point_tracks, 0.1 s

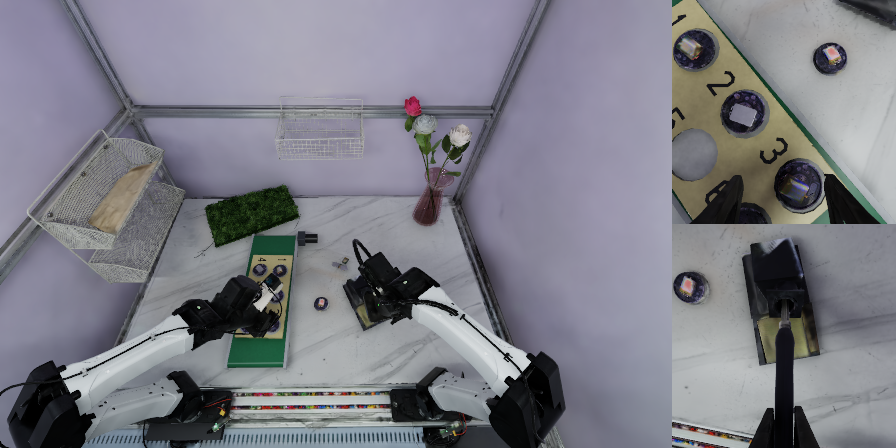R 117 225 792, -6 40 92, 97 -18 15, 13. L -188 244 829, 35 20 92, 77 51 -40, 57. Camera 897, 0 -63 -77
0: (390.6, 301.7, 0.683)
1: (374.2, 310.3, 0.790)
2: (386.0, 307.6, 0.795)
10: (240.5, 315.7, 0.718)
11: (277.7, 320.9, 0.813)
12: (258.9, 303.6, 0.844)

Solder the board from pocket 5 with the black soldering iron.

0: (393.3, 304.0, 0.669)
1: (378.7, 311.7, 0.778)
2: (386.0, 310.0, 0.780)
10: (240.5, 315.7, 0.718)
11: (277.8, 320.9, 0.813)
12: (258.8, 303.5, 0.844)
